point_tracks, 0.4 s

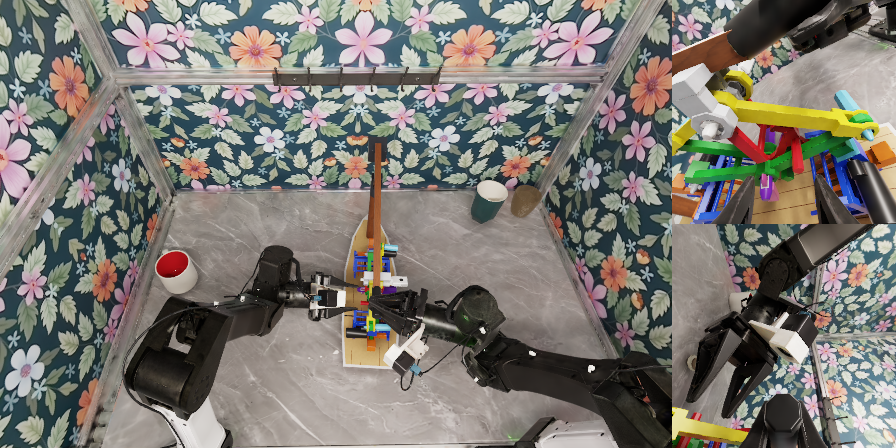R 77 155 753, -95 -23 19, 0 -65 -76, 18. L 34 160 850, 97 9 21, -6 99 -15, 45. Camera 900, 0 -63 -78
0: (438.6, 322.0, 0.729)
1: (375.2, 309.3, 0.767)
2: (376.9, 299.6, 0.738)
10: (296.6, 294.7, 0.825)
11: (350.7, 312.7, 0.845)
12: (352.3, 282.6, 0.854)

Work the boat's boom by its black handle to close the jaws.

0: (438.6, 322.0, 0.729)
1: (375.5, 307.7, 0.762)
2: (376.6, 301.4, 0.743)
10: (303.4, 292.5, 0.830)
11: (357.2, 310.7, 0.849)
12: (358.3, 280.2, 0.862)
